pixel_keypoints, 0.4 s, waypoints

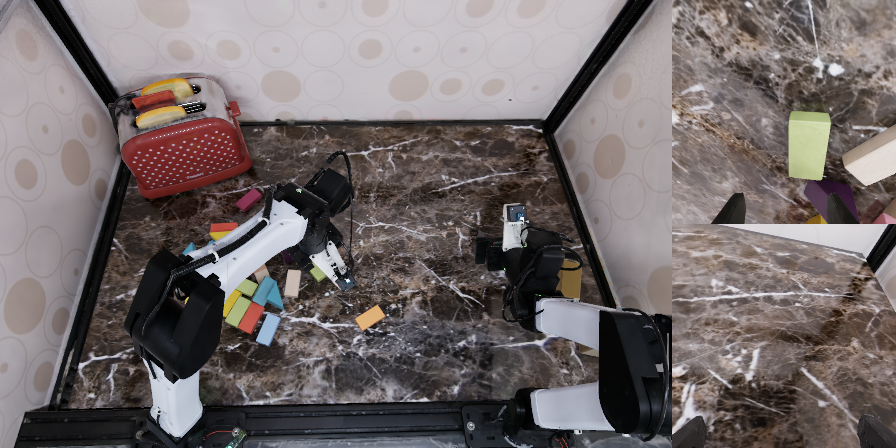R 369 21 873, 9 -53 84, 98 -8 -15, 93. L -38 64 837, 6 36 93, -78 59 -18, 49. Camera 836, 1 -48 -88

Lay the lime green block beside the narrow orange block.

L479532561467580542495551552
